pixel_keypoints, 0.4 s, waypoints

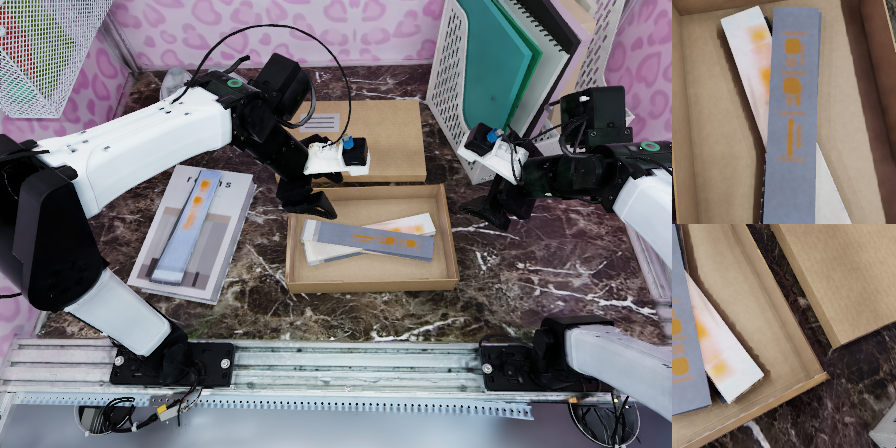R 226 -65 647, -53 -1 85, 43 -86 26, 89. L -5 -48 661, 60 46 65, -15 87 -47, 69. Camera 713, -4 -49 -87

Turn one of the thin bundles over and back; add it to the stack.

R710436510626492502646407509 L449391491496489487505425485
